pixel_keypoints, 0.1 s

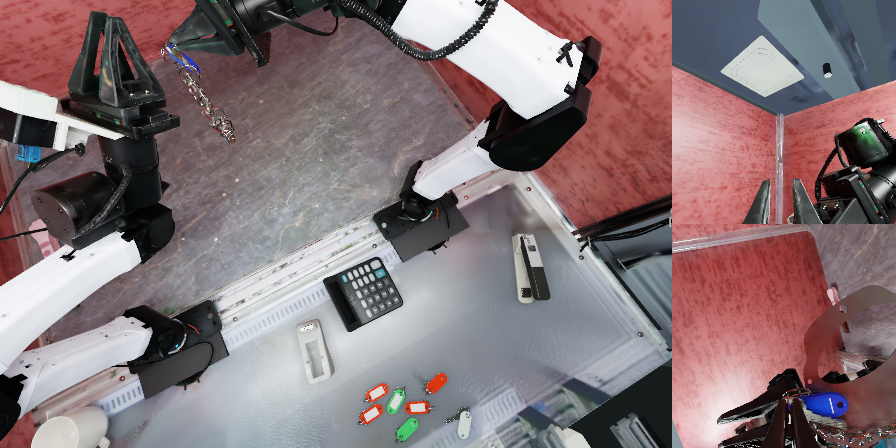R -181 -219 368, -93 20 30, 36 42 83, 2. L -223 -190 306, 21 -80 -56, 93 35 -15, 14. Camera 714, -2 -30 -95

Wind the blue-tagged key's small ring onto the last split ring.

R435142450331184432342206427 L307385549313231590290220585
